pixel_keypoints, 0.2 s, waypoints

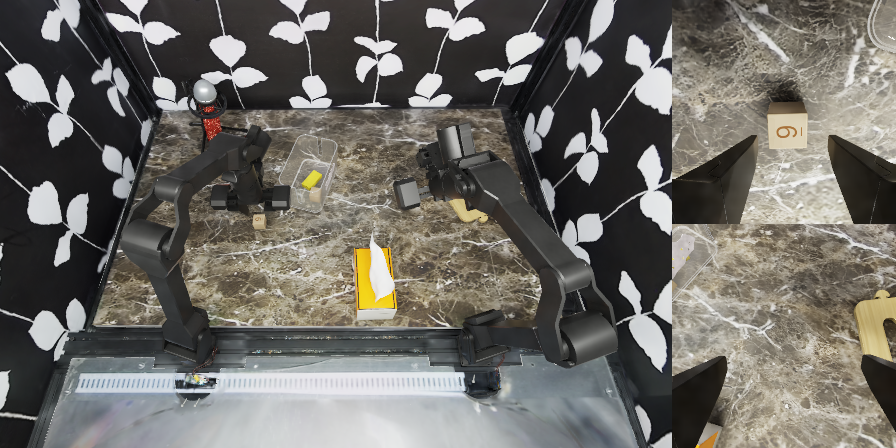R 200 -84 821, -16 -7 98, 95 -27 14, 86. L -200 -28 934, 2 49 87, 100 1 -2, 45. Camera 859, -1 -49 -87

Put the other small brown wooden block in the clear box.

R614441500568452501609436499 L411444501433485502411485500
